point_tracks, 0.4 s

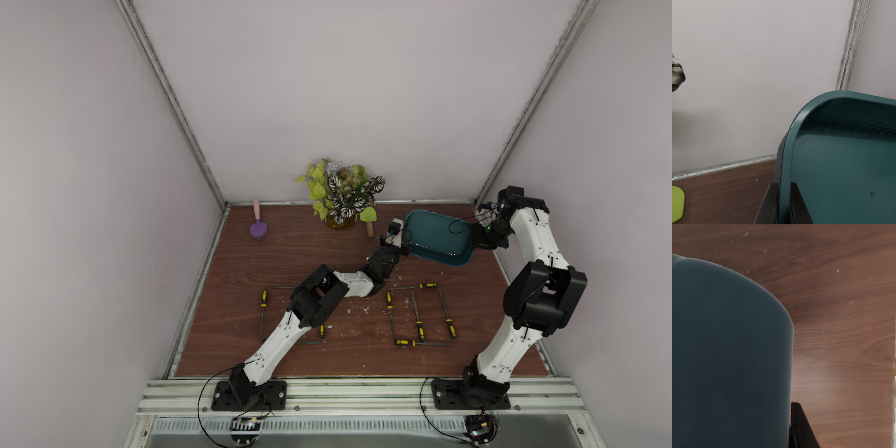R 459 73 892, -7 46 89, 98 17 -1, 6. L 237 9 944, 49 -77 42, 85 31 -43, 7. Camera 897, -2 -65 -76
0: (497.4, 230.2, 0.786)
1: (471.6, 245.4, 0.893)
2: (479.6, 246.8, 0.892)
10: (390.1, 254.9, 0.894)
11: (407.7, 227.9, 0.938)
12: (400.4, 225.5, 0.950)

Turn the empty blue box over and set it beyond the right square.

0: (496.9, 237.1, 0.771)
1: (473.9, 238.2, 0.891)
2: (480.2, 238.7, 0.890)
10: (388.0, 254.2, 0.893)
11: (406.5, 229.9, 0.945)
12: (399.7, 227.1, 0.955)
